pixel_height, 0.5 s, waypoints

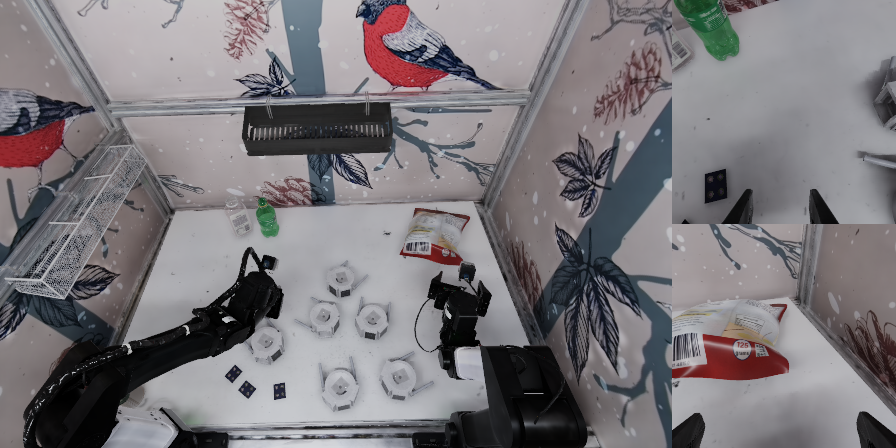R 302 770 457, 35 24 91, 94 -5 -35, 95. L -193 775 446, 11 61 78, 96 13 -24, 35. Camera 895, -2 76 65, 100 3 0

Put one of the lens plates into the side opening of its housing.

L345303113445546521499
